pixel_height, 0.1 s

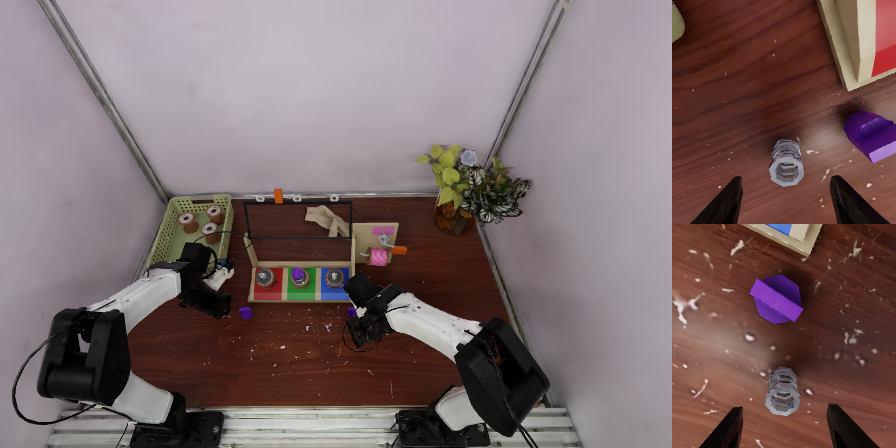R 75 848 326, -7 98 16, 92 0 40, 59. L -342 846 400, 6 98 16, 92 1 -39, 62. Camera 900, -1 77 63, 100 1 0

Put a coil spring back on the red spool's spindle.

R368332052500500500501 L217307049500503500501
